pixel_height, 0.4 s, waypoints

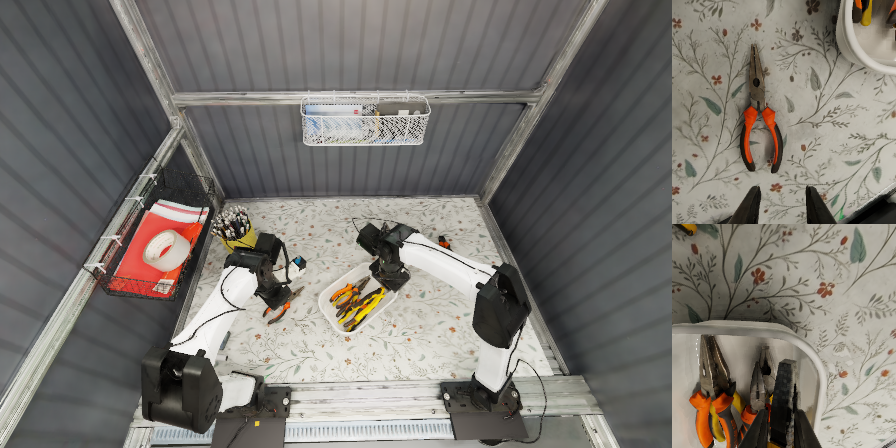R 149 770 376, 9 100 5, 65 -2 -76, 15. L -168 749 326, 11 99 12, 71 0 -70, 27. Camera 884, -1 78 62, 100 1 0

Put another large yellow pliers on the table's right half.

R402281114503474485485 L281297135500500500501
